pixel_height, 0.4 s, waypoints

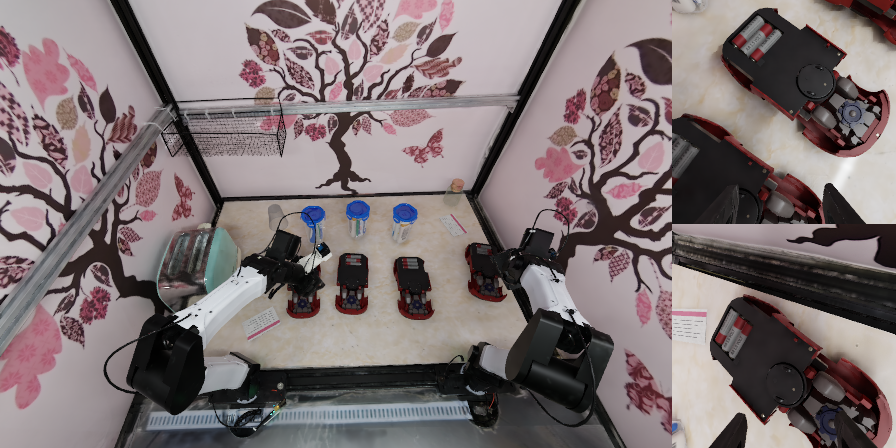R 494 729 436, 26 82 50, 35 40 -84, 55. L -79 723 407, 49 81 32, 57 -2 -82, 55. Camera 860, -2 76 65, 100 3 0

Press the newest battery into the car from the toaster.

R504269131500500500501 L313277139503496501500
